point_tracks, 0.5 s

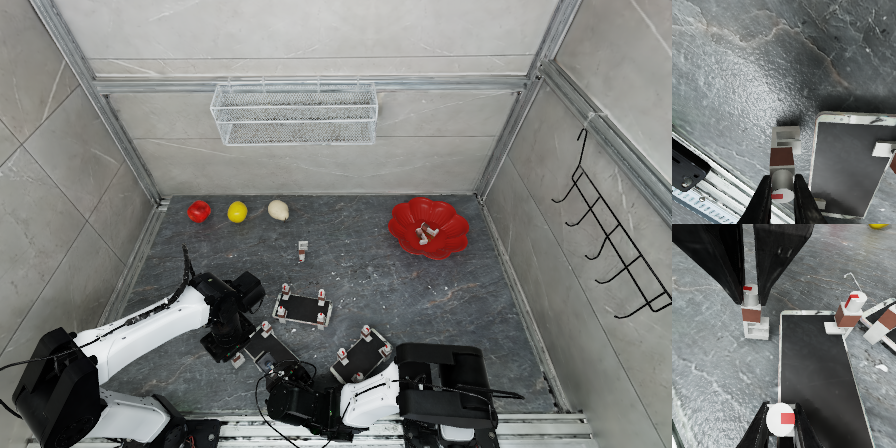R -149 352 788, -63 -10 77, 66 -59 47, 17. L -240 301 797, -7 70 71, 66 -50 56, 14. Camera 879, 0 -65 -76
0: (300.5, 400.9, 0.696)
1: (266.1, 381.4, 0.780)
2: (278.0, 368.7, 0.797)
10: (226.0, 327.1, 0.712)
11: (240.2, 346.8, 0.806)
12: (228.3, 357.0, 0.787)

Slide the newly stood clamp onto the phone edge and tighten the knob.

0: (299.9, 401.1, 0.694)
1: (267.6, 378.4, 0.780)
2: (274.1, 371.6, 0.789)
10: (224.9, 328.3, 0.711)
11: (236.8, 350.6, 0.801)
12: (229.7, 356.7, 0.789)
